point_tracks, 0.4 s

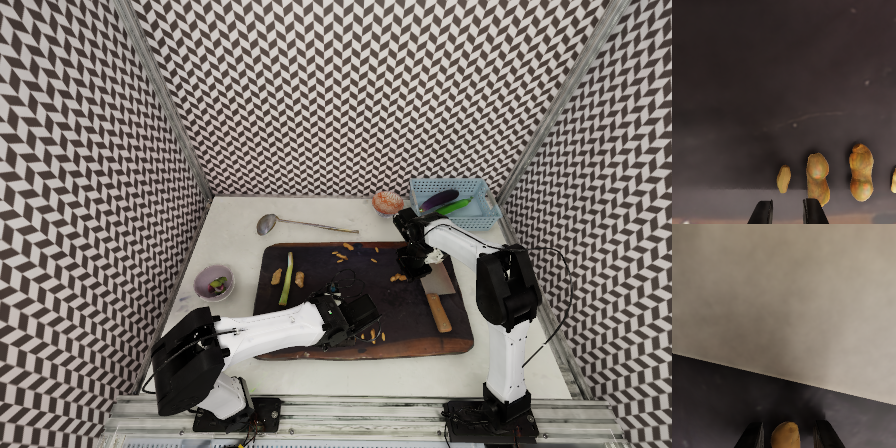R 223 160 930, -1 64 77, 37 72 -59, 29. L -8 284 782, -1 37 93, 100 -2 2, 17. Camera 865, 1 -63 -77
0: (416.2, 253.7, 0.838)
1: (404.0, 269.1, 0.945)
2: (412.1, 282.0, 0.916)
10: (333.0, 331.0, 0.670)
11: (340.1, 332.8, 0.782)
12: (325.9, 333.1, 0.781)

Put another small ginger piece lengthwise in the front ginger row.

0: (416.2, 253.7, 0.838)
1: (405.2, 271.1, 0.940)
2: (410.8, 279.9, 0.920)
10: (333.0, 331.0, 0.670)
11: (339.8, 332.8, 0.782)
12: (326.1, 333.1, 0.781)
